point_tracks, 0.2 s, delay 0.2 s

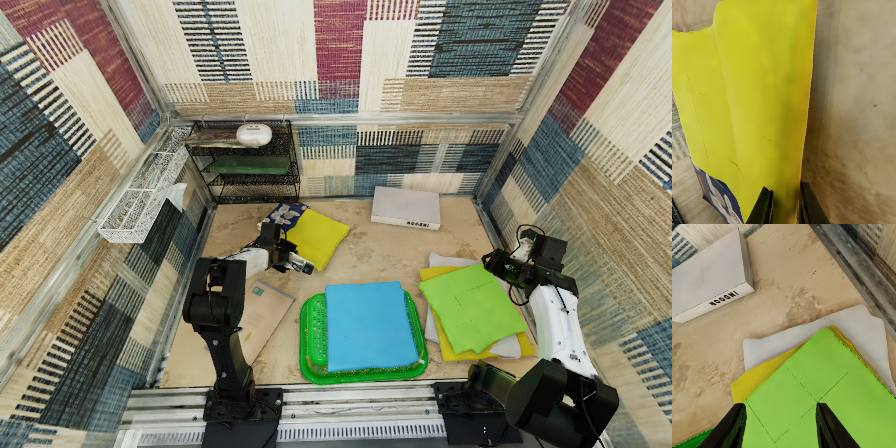R 453 112 814, -1 -7 100, 87 49 5, 50. L -147 113 1011, 33 11 94, -40 91 4, 18. Camera 890, -1 -63 -77
0: (521.2, 273.3, 0.694)
1: (483.2, 257.1, 0.812)
2: (503.7, 268.8, 0.816)
10: (277.0, 255.6, 0.898)
11: (292.6, 260.5, 1.011)
12: (296.9, 250.7, 1.010)

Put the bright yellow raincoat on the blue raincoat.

0: (521.2, 273.2, 0.694)
1: (483.2, 256.9, 0.812)
2: (503.9, 268.8, 0.816)
10: (268.0, 240.6, 0.812)
11: (288.6, 244.6, 0.924)
12: (290.9, 238.9, 0.923)
